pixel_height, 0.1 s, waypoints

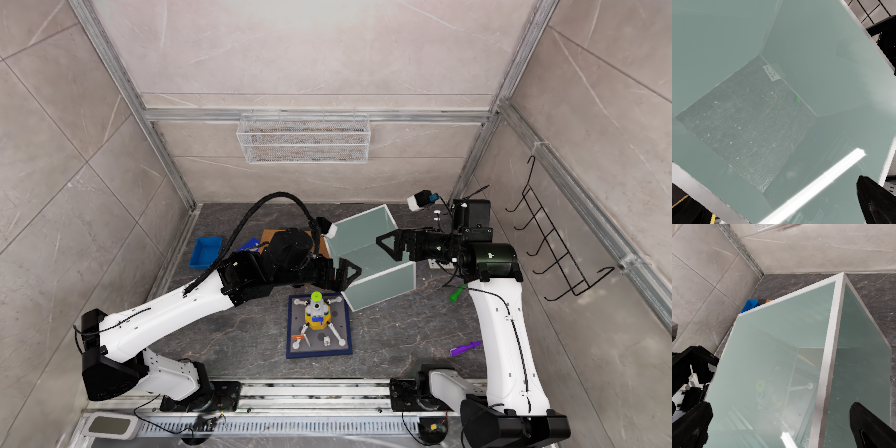R 143 528 399, -68 51 53, 73 49 47, 95. L 19 576 350, 75 54 39, 66 -53 -53, 95. Camera 905, 1 76 65, 100 -1 0

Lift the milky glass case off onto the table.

R399237387505478511500 L368249379510503486500
